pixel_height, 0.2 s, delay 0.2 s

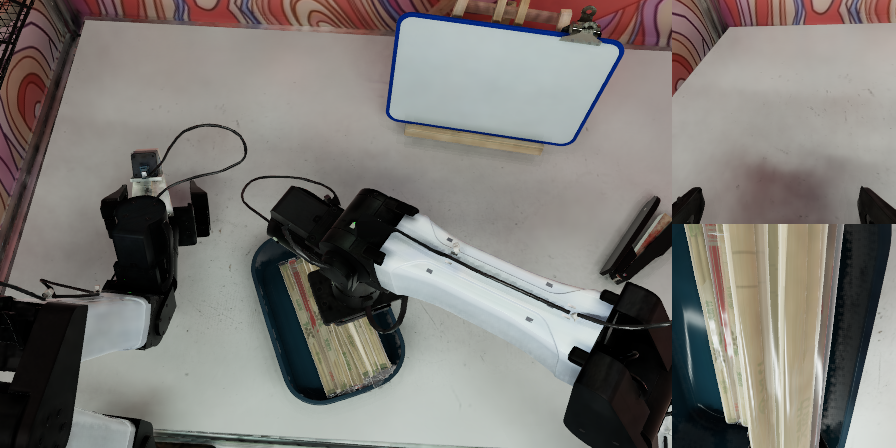R 33 740 227, 2 100 4, 94 -3 34, 20. L -247 764 402, -18 42 89, 98 11 15, 91. Camera 838, 1 91 42, 100 -1 0

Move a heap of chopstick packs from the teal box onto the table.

R412299117503501505497 L159191074
